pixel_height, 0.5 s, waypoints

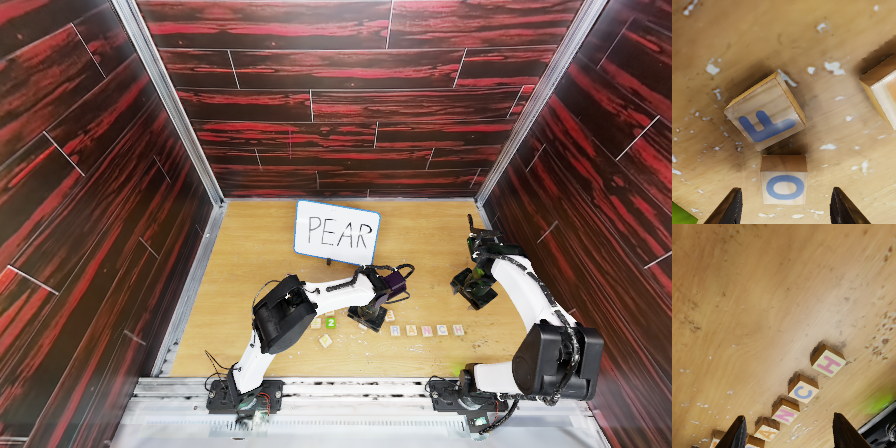R 377 775 339, 0 100 -1, 55 -1 -84, 51. L 89 860 304, -1 100 0, 87 0 -50, 52. Camera 891, 0 78 63, 100 0 0

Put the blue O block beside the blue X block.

R464300115500500500501 L364324017500500500499
